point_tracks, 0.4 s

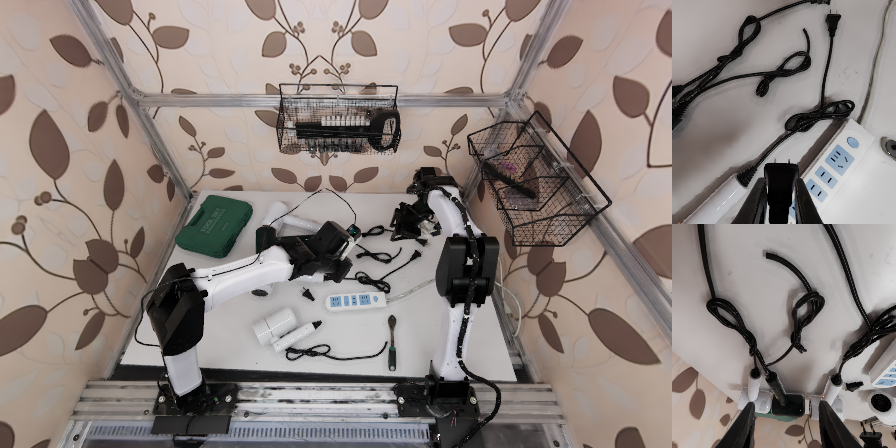R 183 25 926, -42 47 78, -8 84 -54, 44. L 22 115 844, 42 17 89, 71 55 -44, 19. Camera 878, -1 -63 -78
0: (417.9, 212.9, 0.832)
1: (393.5, 223.3, 0.943)
2: (394.1, 240.6, 0.909)
10: (324.6, 261.3, 0.738)
11: (348.6, 268.1, 0.836)
12: (338.8, 259.8, 0.853)

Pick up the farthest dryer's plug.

0: (437.8, 210.8, 0.900)
1: (429.7, 223.0, 1.018)
2: (423.0, 237.7, 0.988)
10: (330.0, 271.0, 0.732)
11: (338.6, 280.6, 0.841)
12: (331.8, 279.6, 0.845)
